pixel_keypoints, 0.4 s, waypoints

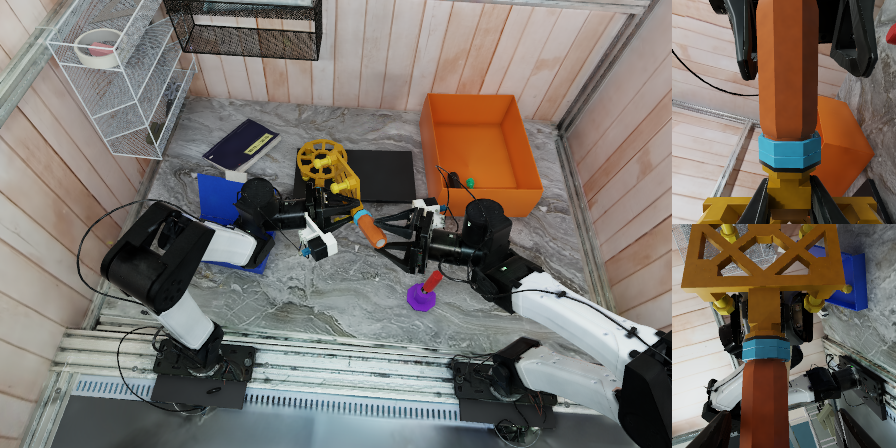R 85 21 771, -94 -16 29, 8 73 68, 66. L 34 -29 814, 100 -9 0, 6 71 70, 22. Camera 894, 1 -52 -85

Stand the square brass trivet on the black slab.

R603526501537483500537529498 L457486499518483490517473509
